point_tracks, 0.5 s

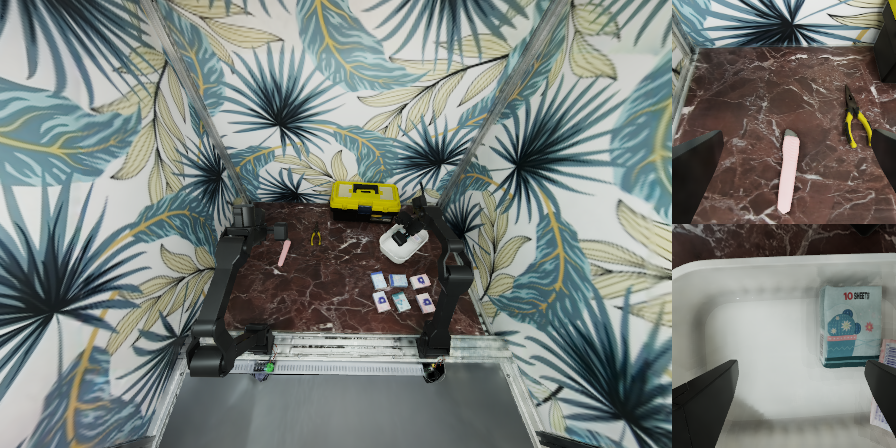R 324 55 965, -15 38 91, 79 -51 35, 75. L -259 11 755, 3 -21 98, 100 1 -2, 86. Camera 891, 1 -61 -79
0: (415.7, 226.2, 0.855)
1: (396.3, 240.7, 0.948)
2: (409.4, 230.3, 0.981)
10: (254.1, 235.4, 0.638)
11: (281.5, 227.2, 0.754)
12: (253.8, 226.8, 0.756)

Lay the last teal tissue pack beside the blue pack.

0: (421.8, 223.3, 0.872)
1: (402.5, 237.8, 0.967)
2: (414.8, 226.6, 0.998)
10: (254.1, 235.5, 0.638)
11: (281.6, 227.2, 0.754)
12: (253.9, 226.9, 0.756)
